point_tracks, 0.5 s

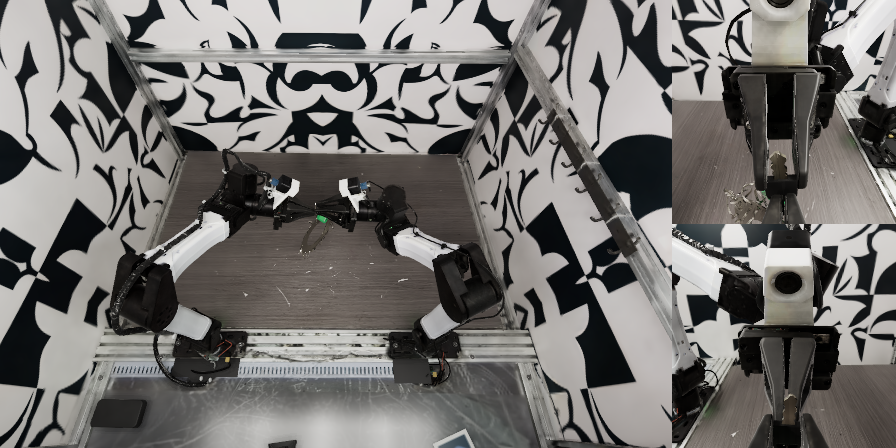R -40 -42 819, -99 -6 -9, 0 -85 53, 17. L -68 -32 832, 98 13 15, -3 84 -54, 3. Camera 964, 2 -53 -85
0: (366.3, 210.7, 0.830)
1: (320.2, 213.8, 0.809)
2: (320.6, 202.1, 0.829)
10: (263.6, 205.4, 0.815)
11: (309.7, 215.3, 0.826)
12: (310.4, 208.3, 0.838)

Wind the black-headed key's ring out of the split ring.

0: (368.9, 214.0, 0.844)
1: (324.4, 215.4, 0.806)
2: (324.8, 200.0, 0.833)
10: (263.6, 205.6, 0.815)
11: (309.8, 215.0, 0.828)
12: (310.3, 208.7, 0.839)
